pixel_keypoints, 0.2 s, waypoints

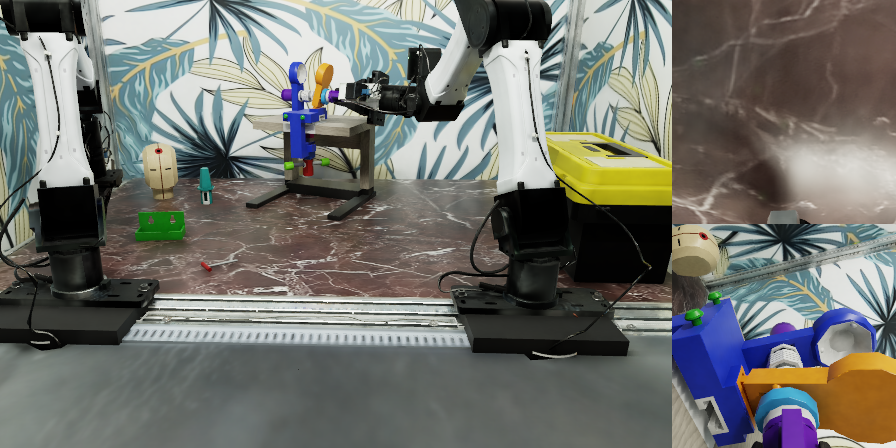R 11 -259 1104, -90 -14 40, 10 -99 -13, 24. L -456 -10 1035, -2 91 41, 99 -4 13, 14. Camera 354, 0 -95 -32

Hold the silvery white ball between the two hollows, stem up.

R561316500505318499506304501 L266357503283439523273439526
